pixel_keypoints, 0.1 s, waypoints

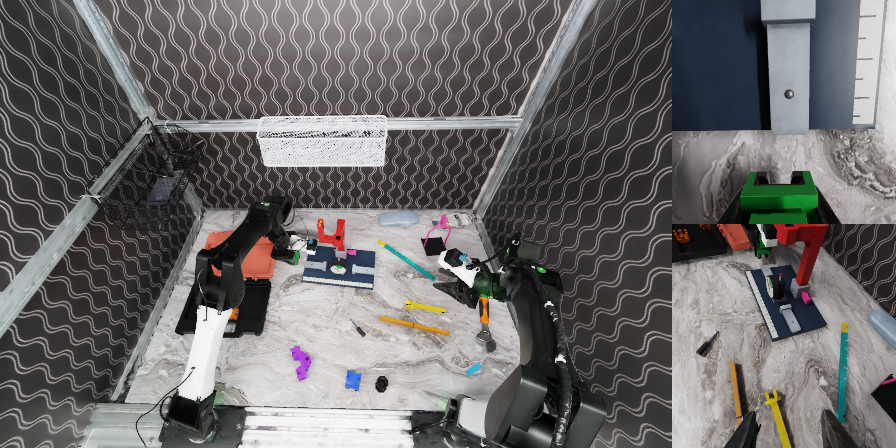R 268 139 727, -65 2 76, 49 -75 44, 41. L -148 118 996, 28 63 72, -15 77 -62, 38. Camera 870, -3 -66 -75

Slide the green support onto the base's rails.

R654591501601595503607569499 L447524510461558518462551495
